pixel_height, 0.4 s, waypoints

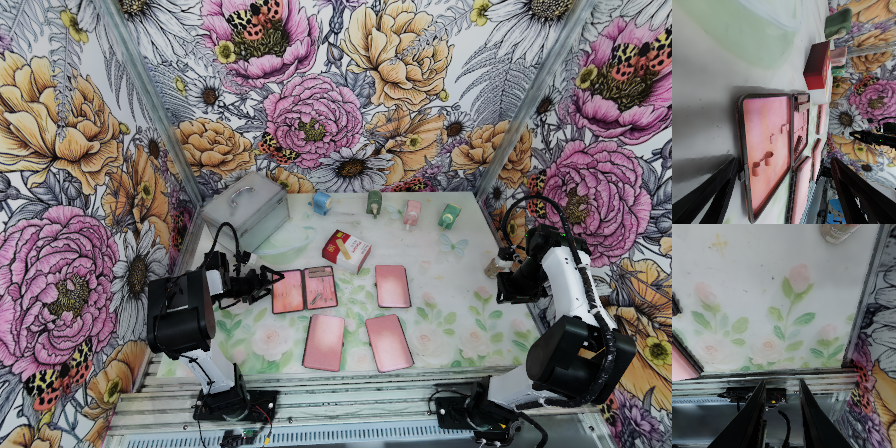R 470 731 359, 0 100 -1, 100 0 -2, 33. L -177 836 456, 78 51 36, 52 -85 6, 92. Camera 885, 2 76 64, 100 -2 0

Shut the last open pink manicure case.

R506300154500500500499 L274285046498500503439
